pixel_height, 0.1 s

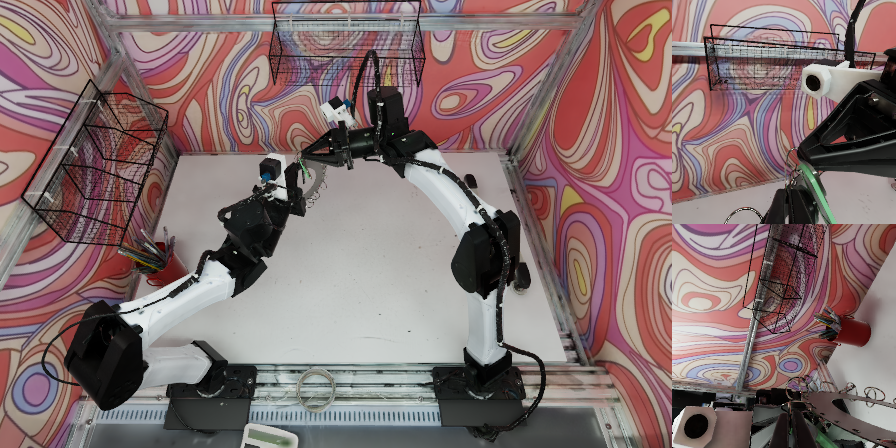R -70 569 566, -98 16 -7, 13 95 30, 2. L -101 589 540, 30 -11 95, 95 -1 -30, 2. Camera 937, -2 83 56, 100 2 0

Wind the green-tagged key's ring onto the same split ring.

R309152372477489506498 L294168355523501494498
